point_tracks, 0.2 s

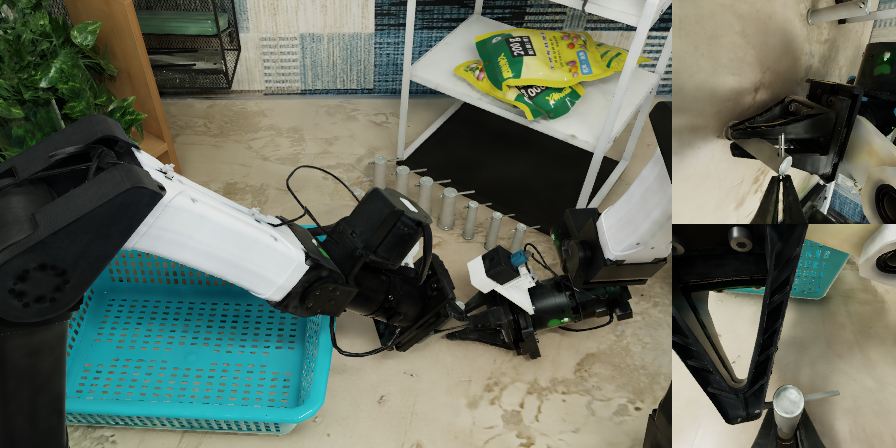R 148 125 835, -93 27 24, -5 -74 67, 13. L 141 109 787, 74 30 60, 63 -61 -47, 5. Camera 713, -2 -69 -72
0: (554.9, 302.1, 0.807)
1: (458.7, 337.4, 0.824)
2: (454.3, 314.8, 0.846)
10: (385.1, 293.2, 0.716)
11: (465.2, 312.2, 0.781)
12: (449.7, 324.0, 0.793)

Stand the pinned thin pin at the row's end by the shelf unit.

0: (556.9, 303.9, 0.806)
1: (459.8, 335.0, 0.828)
2: (457.2, 321.5, 0.842)
10: (386.3, 291.2, 0.719)
11: (464.0, 311.8, 0.787)
12: (451.6, 321.0, 0.796)
